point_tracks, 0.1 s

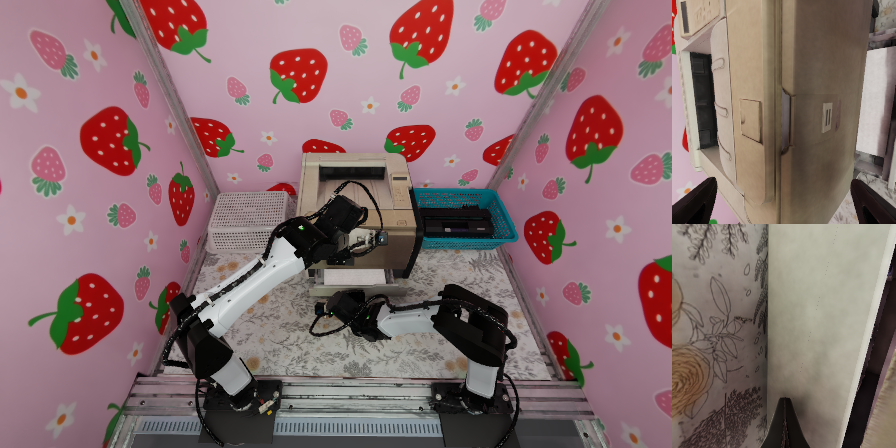R 44 234 910, -12 -17 98, -4 -98 -17, 0. L 28 28 751, 26 -6 96, 0 100 6, 94. Camera 888, 0 -64 -77
0: (356.5, 314.0, 0.792)
1: (349.6, 299.1, 0.912)
2: (349.4, 293.3, 0.908)
10: (334.5, 239.4, 0.636)
11: (346.5, 255.5, 0.755)
12: (346.5, 212.9, 0.748)

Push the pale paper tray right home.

0: (353.4, 300.8, 0.811)
1: (347.7, 284.3, 0.928)
2: (347.7, 278.8, 0.923)
10: (334.4, 239.3, 0.635)
11: (346.4, 255.5, 0.754)
12: (346.5, 212.8, 0.747)
